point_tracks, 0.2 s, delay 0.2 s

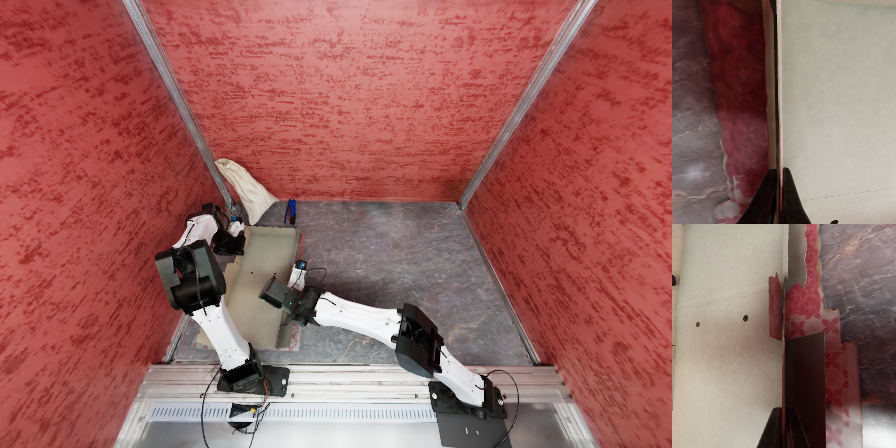R -158 229 739, -33 8 94, 91 28 30, 2. L -370 112 860, 12 50 86, 99 -5 -10, 2. Camera 800, 1 -63 -77
0: (294.4, 301.8, 0.626)
1: (285.5, 292.0, 0.735)
2: (291.9, 293.2, 0.742)
10: (223.5, 239.4, 0.757)
11: (243.2, 252.8, 0.859)
12: (237.9, 253.0, 0.862)

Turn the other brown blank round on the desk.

0: (294.0, 301.0, 0.625)
1: (285.5, 291.2, 0.735)
2: (291.3, 292.4, 0.741)
10: (223.2, 238.3, 0.755)
11: (242.7, 251.8, 0.858)
12: (237.8, 251.9, 0.860)
